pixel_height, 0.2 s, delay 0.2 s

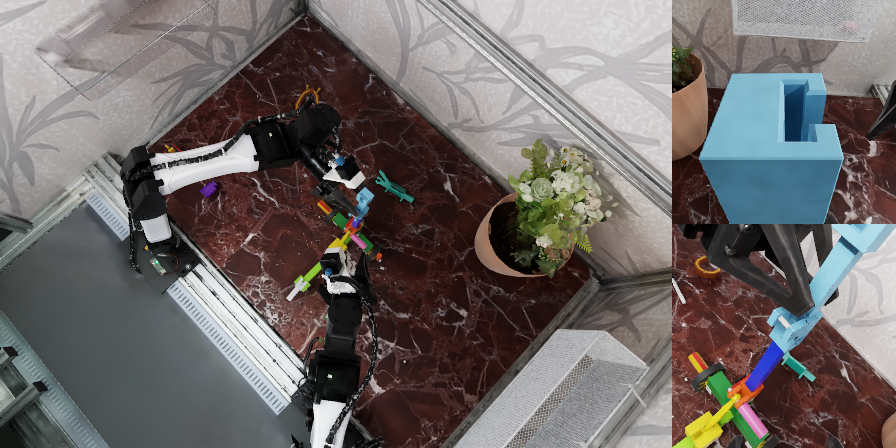R 35 888 121, 16 41 90, 93 -36 0, 36. L 49 874 231, 68 26 -68, -69 -7 -72, 33. Camera 1166, 0 98 21, 100 0 0

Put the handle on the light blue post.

R353259278500500500501 L355199296500500499501
